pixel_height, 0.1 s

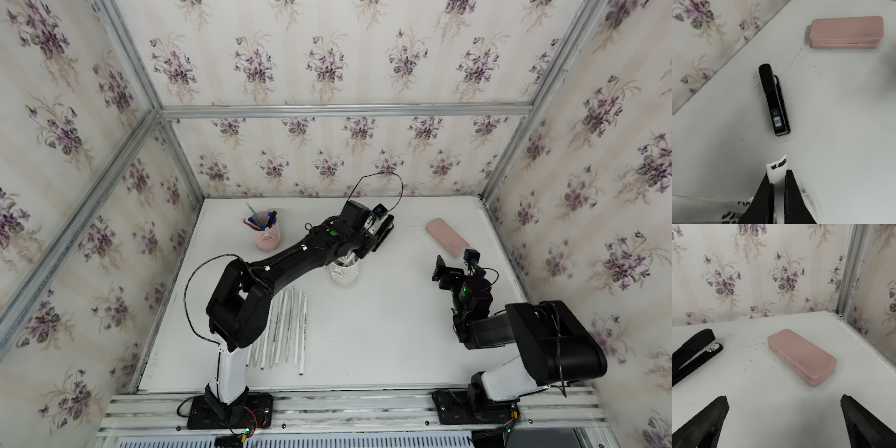R 356 759 497, 12 17 98, 99 4 -12, 84. L 93 710 551, 45 68 58, 66 18 -73, 6. Camera 877, 0 76 65, 100 0 0

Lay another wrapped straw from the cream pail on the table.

R454261118 L371230192500500499498
